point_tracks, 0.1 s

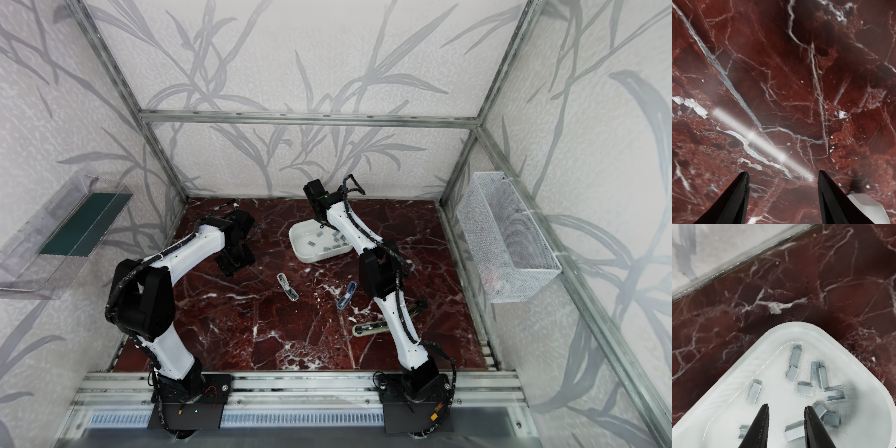R -9 -15 1020, 15 12 98, 89 41 -19, 23. L -317 150 906, -14 54 83, 77 -46 43, 50. Camera 901, 3 -63 -78
0: (327.9, 215.1, 0.902)
1: (328.5, 217.6, 1.024)
2: (339.0, 222.4, 1.016)
10: (233.1, 253.0, 0.806)
11: (248.9, 264.1, 0.921)
12: (229.2, 275.5, 0.890)

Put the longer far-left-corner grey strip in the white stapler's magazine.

0: (331.2, 215.9, 0.939)
1: (334.5, 218.4, 1.061)
2: (344.3, 223.7, 1.048)
10: (233.1, 252.8, 0.806)
11: (249.0, 263.9, 0.921)
12: (229.2, 275.4, 0.890)
